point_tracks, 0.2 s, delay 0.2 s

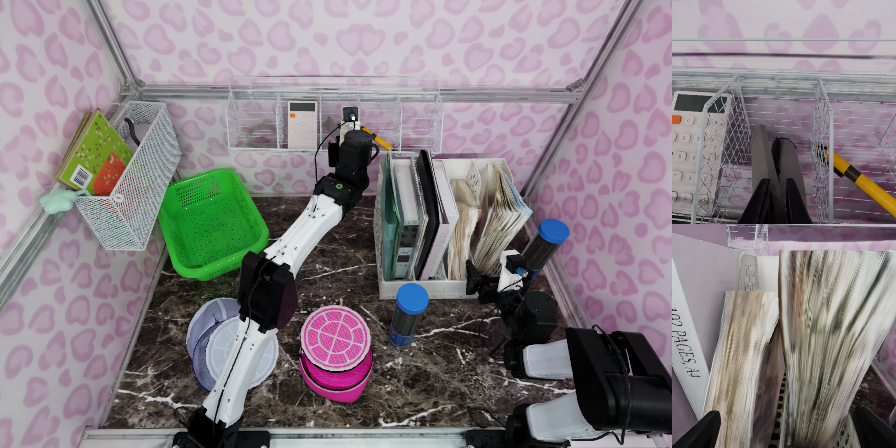R 363 91 859, -12 -73 67, 99 -13 4, 91. L 24 -224 904, -11 -71 69, 99 -8 7, 12. Camera 885, -1 -64 -77
0: (511.4, 307.2, 0.779)
1: (465.9, 265.5, 0.857)
2: (511.4, 259.4, 0.862)
10: (352.1, 163.2, 0.821)
11: (351.9, 134.1, 0.905)
12: (339.1, 135.0, 0.903)

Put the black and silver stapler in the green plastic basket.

0: (511.4, 307.2, 0.779)
1: (466.0, 265.5, 0.857)
2: (511.5, 259.4, 0.862)
10: (352.3, 163.0, 0.820)
11: (349.7, 134.5, 0.904)
12: (341.8, 135.0, 0.903)
